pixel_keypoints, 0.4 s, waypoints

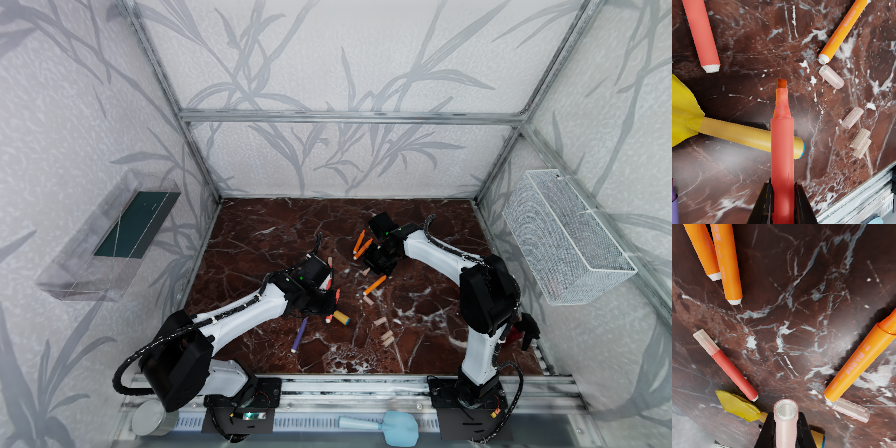R 105 152 913, -37 51 78, 76 65 -7, 14. L -14 251 822, 44 44 78, 89 -11 -44, 14. Camera 884, 1 -63 -78

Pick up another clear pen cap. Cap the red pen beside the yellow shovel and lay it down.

R547538495523556491528562495 L478594510506610499500609495
